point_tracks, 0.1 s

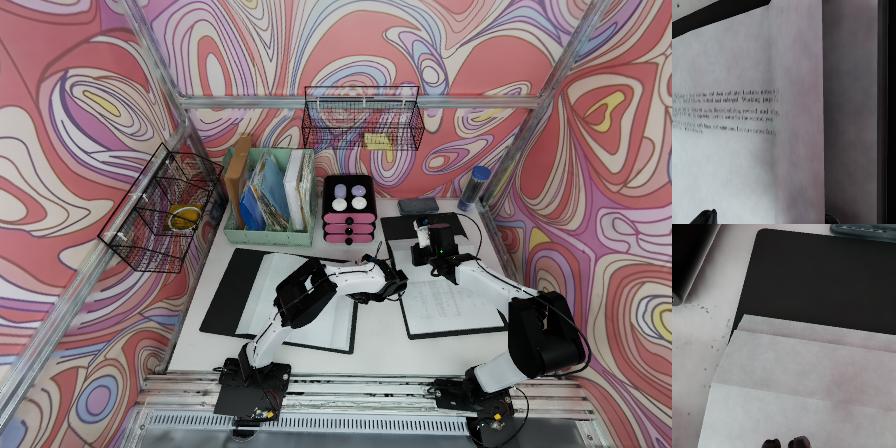R 272 83 932, -15 -10 98, 97 -19 13, 2. L 29 210 923, -47 12 87, 79 50 36, 43. Camera 891, -2 -63 -77
0: (434.2, 256.1, 0.814)
1: (413.6, 249.1, 0.930)
2: (419.5, 247.8, 0.933)
10: (365.1, 289.8, 0.818)
11: (352.0, 290.7, 0.934)
12: (337.4, 282.8, 0.912)

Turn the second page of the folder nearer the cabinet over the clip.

0: (434.2, 256.2, 0.814)
1: (413.6, 249.0, 0.930)
2: (419.5, 247.8, 0.933)
10: (364.3, 287.6, 0.811)
11: (352.6, 288.0, 0.929)
12: (337.2, 280.5, 0.906)
